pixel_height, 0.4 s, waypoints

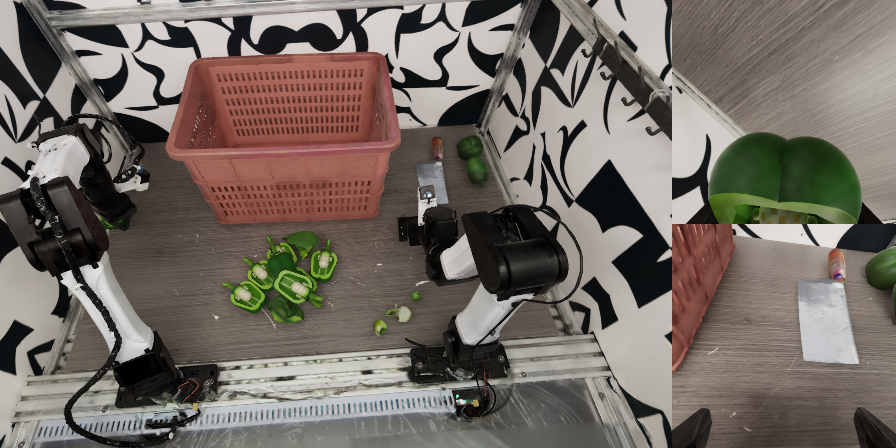R 211 783 561, 1 46 89, 99 -13 6, 94. L -555 730 524, -17 98 -8, 83 10 -55, 65. Camera 841, -1 82 57, 100 2 0

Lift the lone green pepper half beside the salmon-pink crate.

R423216058 L107223169516468485497
